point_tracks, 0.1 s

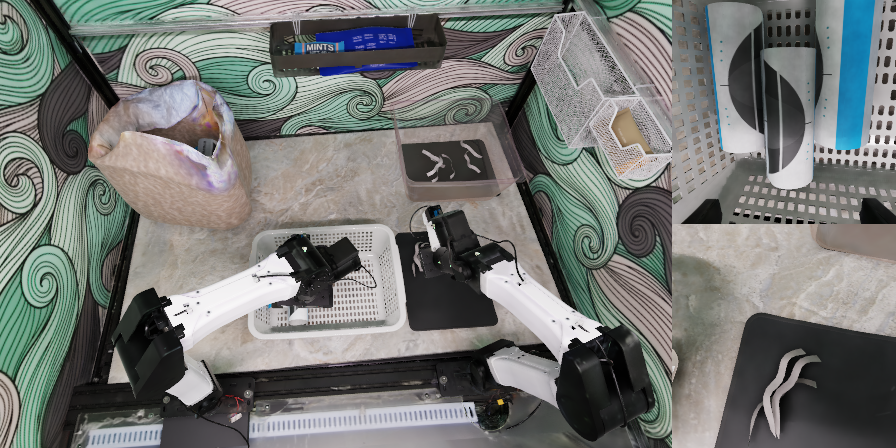R 227 77 902, -11 2 99, 97 -23 11, 35. L -78 156 820, -16 32 93, 99 2 17, 77. Camera 919, -2 -49 -87
0: (451.2, 259.8, 0.782)
1: (419.9, 258.9, 0.899)
2: (441.3, 253.4, 0.905)
10: (305.0, 286.4, 0.708)
11: (322.3, 295.3, 0.828)
12: (277.7, 295.6, 0.812)

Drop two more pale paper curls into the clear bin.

0: (451.2, 259.7, 0.782)
1: (420.1, 258.8, 0.899)
2: (441.2, 253.4, 0.905)
10: (303.8, 287.6, 0.708)
11: (320.6, 296.5, 0.828)
12: (275.7, 296.5, 0.811)
